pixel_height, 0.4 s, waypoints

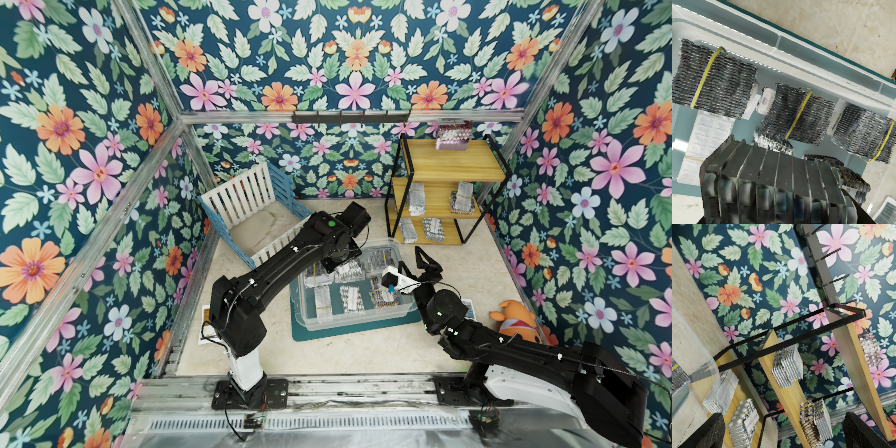R 206 652 411, -17 -3 98, 41 -91 5, 74. L 13 685 429, 8 94 32, 85 -23 47, 61. Camera 885, 0 77 63, 100 0 0

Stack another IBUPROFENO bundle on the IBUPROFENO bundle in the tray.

R425250222489516536501 L345268173492514509484
